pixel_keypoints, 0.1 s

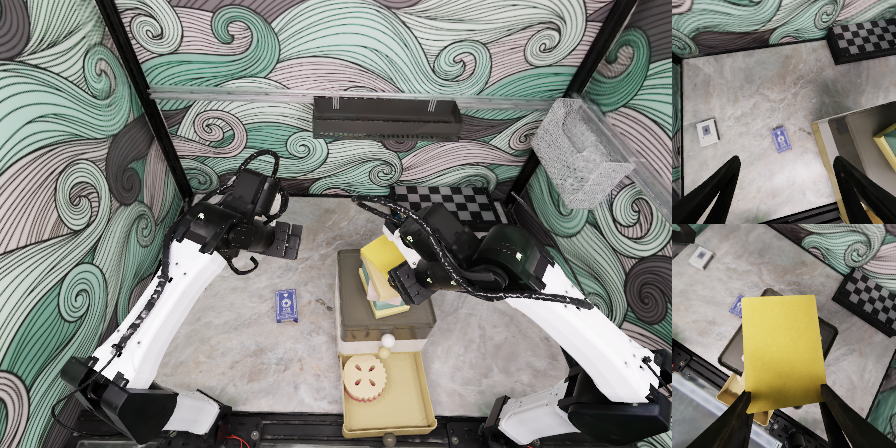R 131 94 651, -26 17 95, 82 -48 31, 60. L -128 31 729, 15 10 98, 98 15 -16, 92. Camera 877, 2 -66 -75

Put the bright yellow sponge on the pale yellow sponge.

R605574522556596517585565516 L418516500466528499414516501
